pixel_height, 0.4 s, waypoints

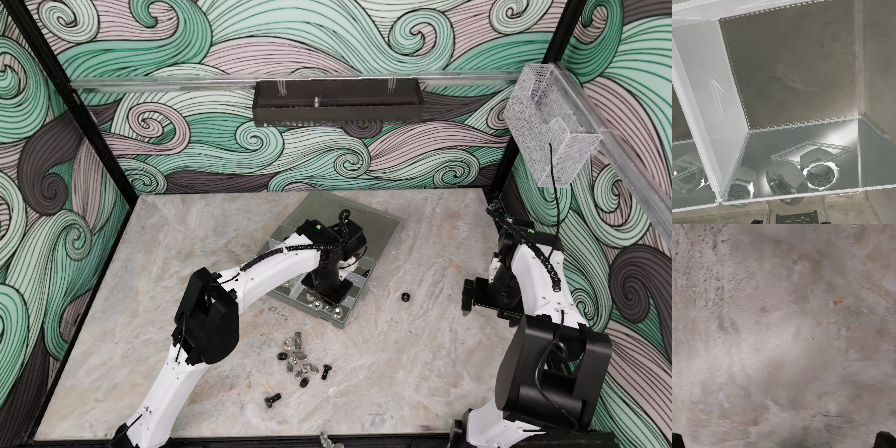R 313 763 384, -1 100 -1, 96 0 -29, 93. L -29 825 457, 3 100 3, 81 -1 -58, 29. Camera 881, -1 76 65, 100 2 0

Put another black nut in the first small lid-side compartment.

R489317118500500500500 L317303096508533497492
